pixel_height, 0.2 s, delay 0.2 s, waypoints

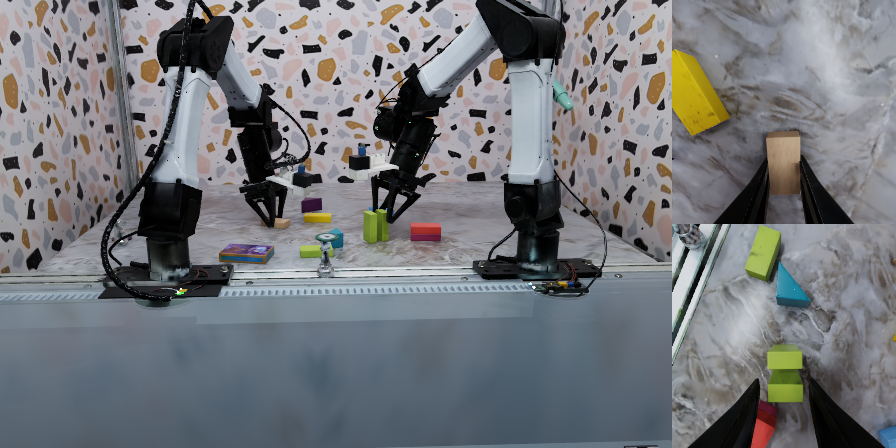R 96 292 1074, -37 91 -19, -44 1 90, 50. L -138 332 1171, 24 97 -11, -42 0 -91, 28. Camera 347, 0 28 96, 100 0 0

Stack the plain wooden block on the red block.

R395191095502510497501 L274218018500499500472
